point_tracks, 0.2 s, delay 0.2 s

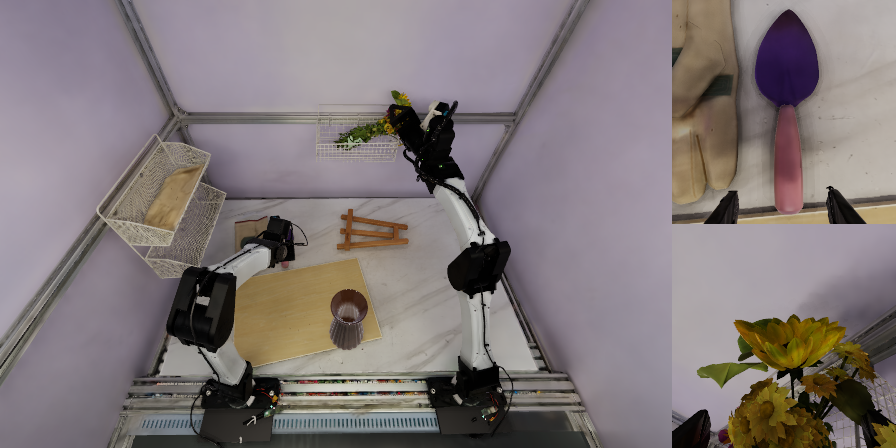R 191 -317 827, -35 -77 53, 53 30 79, 92. L -191 96 956, -9 10 99, 99 -10 9, 51. Camera 882, 1 -64 -77
0: (420.0, 143.2, 0.764)
1: (392.7, 106.6, 0.783)
2: (405.7, 129.2, 0.872)
10: (276.5, 251.5, 0.837)
11: (291.3, 250.4, 0.959)
12: (270.6, 252.6, 0.952)

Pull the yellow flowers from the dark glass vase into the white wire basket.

0: (422.8, 145.7, 0.753)
1: (395.5, 107.9, 0.771)
2: (408.5, 130.7, 0.860)
10: (276.5, 251.5, 0.837)
11: (291.0, 250.4, 0.959)
12: (270.8, 252.6, 0.952)
